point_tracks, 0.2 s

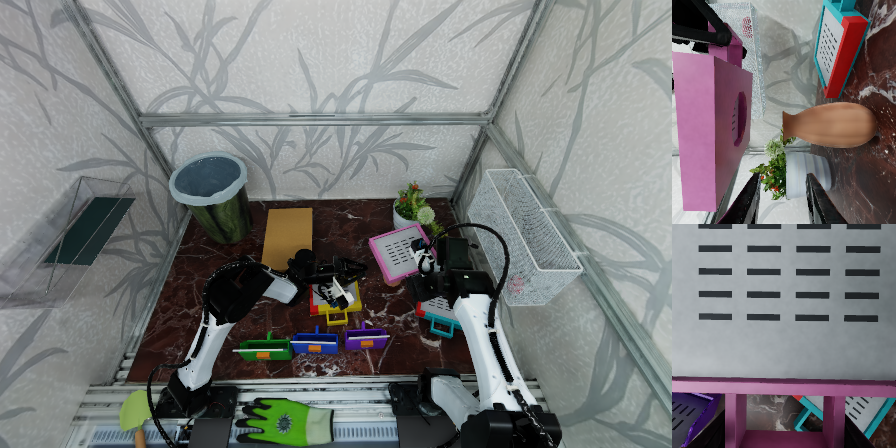R 233 161 782, -12 17 98, 94 -28 17, 64. L 82 145 882, 100 -7 6, 0 63 77, 32. Camera 893, 0 -64 -77
0: (441.6, 283.9, 0.665)
1: (406.8, 287.2, 0.775)
2: (433.9, 277.6, 0.789)
10: (323.9, 274.0, 0.874)
11: (361.7, 274.8, 0.902)
12: (363.0, 266.3, 0.862)

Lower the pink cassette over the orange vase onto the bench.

0: (437.0, 282.0, 0.685)
1: (405.1, 283.5, 0.796)
2: (427.0, 275.1, 0.809)
10: (323.9, 274.0, 0.874)
11: (361.7, 274.7, 0.902)
12: (363.0, 266.3, 0.861)
